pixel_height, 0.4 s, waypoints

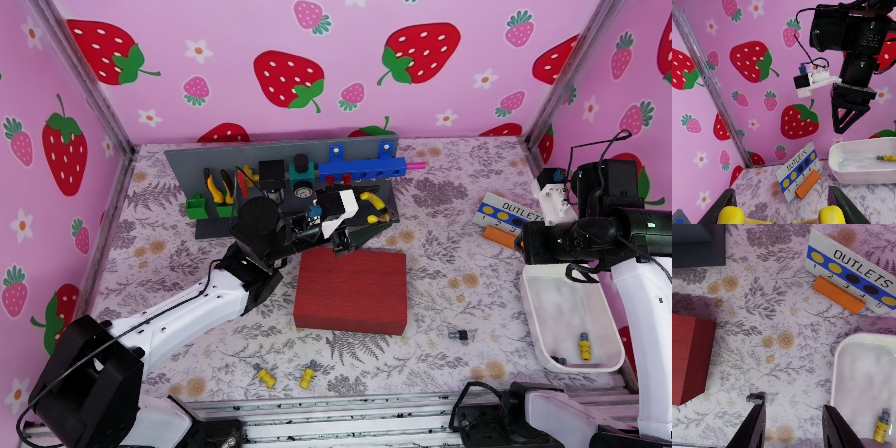R 343 614 362, -7 88 48, 100 3 8, 39. L 71 532 378, 95 -13 29, 32 33 -89, 56. Camera 874, 1 84 55, 100 -1 0

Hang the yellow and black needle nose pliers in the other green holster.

R535242263503503496499 L372202352498493499460
